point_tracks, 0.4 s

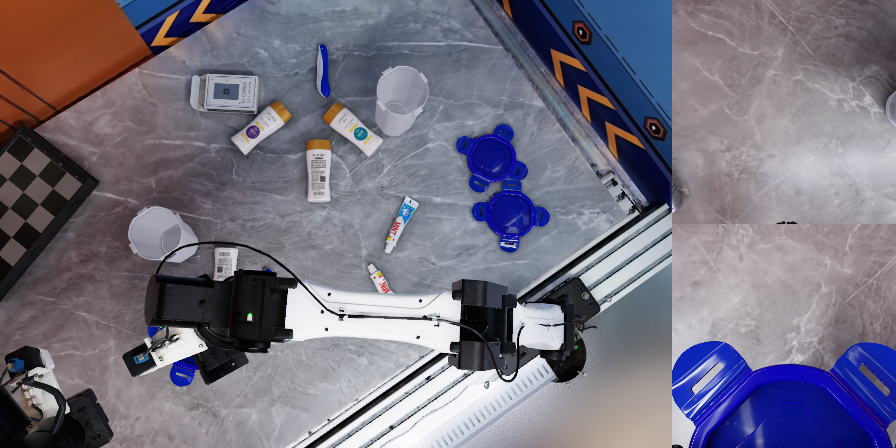R -202 162 836, -48 39 78, -49 -86 13, 86. L -336 248 790, -10 -7 99, 89 -45 6, 0. Camera 1023, 0 -14 -99
0: (221.0, 316.5, 0.742)
1: (210.3, 372.8, 0.830)
2: (175.7, 305.8, 0.843)
10: (49.9, 450.1, 0.670)
11: (90.9, 406.6, 0.790)
12: (77.1, 413.6, 0.789)

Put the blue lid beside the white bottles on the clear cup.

0: (224.0, 315.9, 0.756)
1: (211.4, 368.3, 0.845)
2: (180.9, 305.6, 0.858)
10: (50.1, 450.2, 0.670)
11: (91.0, 406.6, 0.790)
12: (77.2, 413.6, 0.789)
